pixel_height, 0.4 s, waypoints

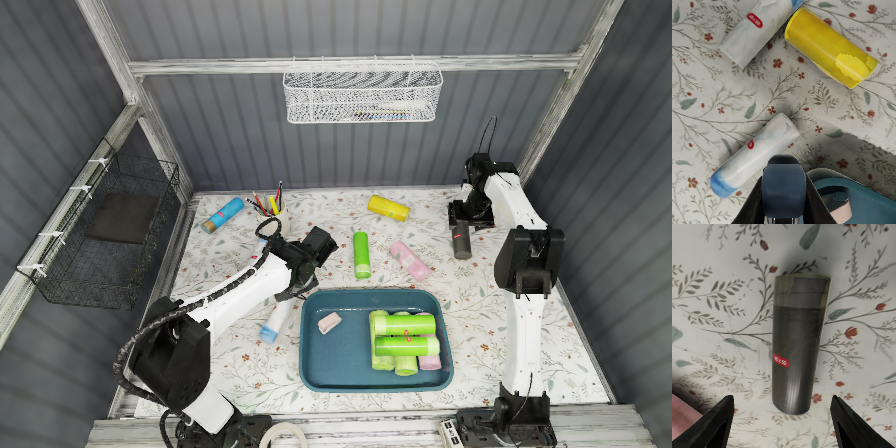R 362 801 636, 1 99 14, 100 1 -9, 73. L -129 758 424, -24 90 37, 88 5 46, 23. Camera 893, -1 78 63, 100 2 0

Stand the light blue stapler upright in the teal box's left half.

R465226087501507500501 L311293137503529495486
